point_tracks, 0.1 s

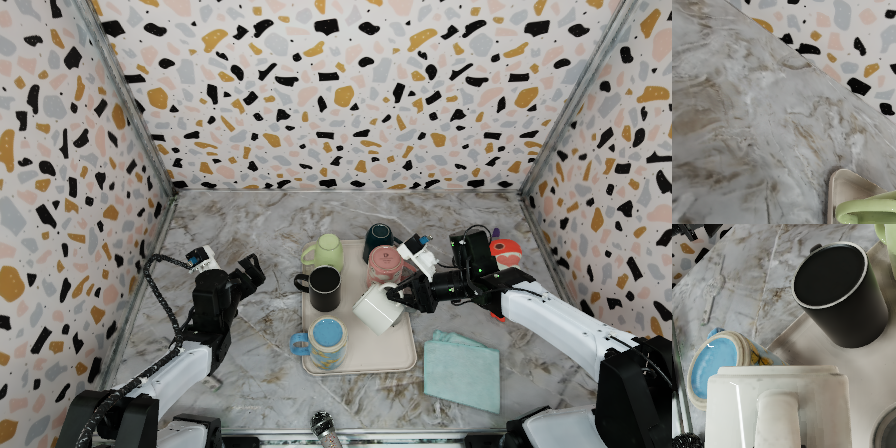R 122 146 794, -87 21 45, 41 -24 88, 14. L -227 103 864, -1 -48 88, 82 -51 -27, 95. Camera 882, 1 -64 -77
0: (450.6, 285.6, 0.739)
1: (391.4, 296.4, 0.779)
2: (395.7, 290.0, 0.809)
10: (223.9, 303.0, 0.759)
11: (256.3, 256.5, 0.849)
12: (219.0, 280.1, 0.880)

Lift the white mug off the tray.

0: (435.5, 273.6, 0.749)
1: (375.5, 274.1, 0.779)
2: (377.7, 272.2, 0.798)
10: (226.9, 292.7, 0.753)
11: (263.7, 244.6, 0.828)
12: (234.1, 270.2, 0.881)
